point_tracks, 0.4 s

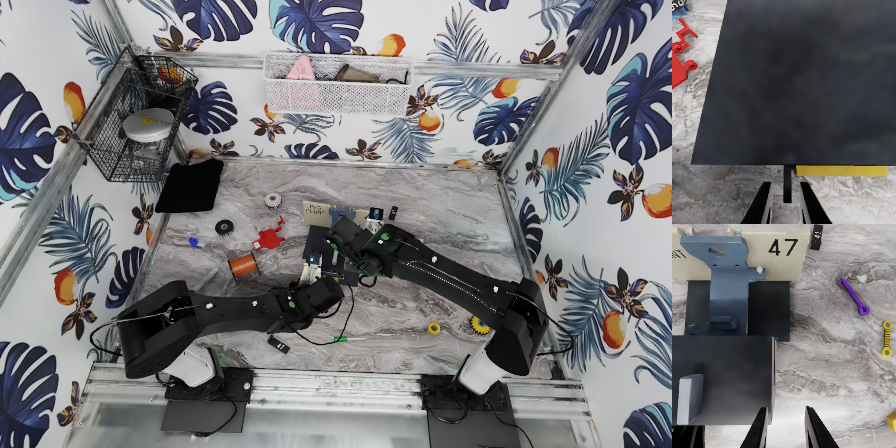R 77 83 852, 6 6 100, 98 17 -7, 26. L -57 161 931, 10 -20 97, 99 14 -8, 19. Camera 936, 2 -56 -83
0: (369.3, 259.9, 0.732)
1: (358.4, 256.4, 0.853)
2: (376.9, 259.6, 0.850)
10: (306.1, 303.5, 0.814)
11: (321.6, 285.6, 0.929)
12: (307.4, 283.5, 0.932)

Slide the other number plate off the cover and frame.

0: (369.3, 259.8, 0.732)
1: (358.4, 256.4, 0.853)
2: (376.8, 259.7, 0.850)
10: (306.0, 302.4, 0.816)
11: (321.2, 285.4, 0.931)
12: (309.0, 283.4, 0.934)
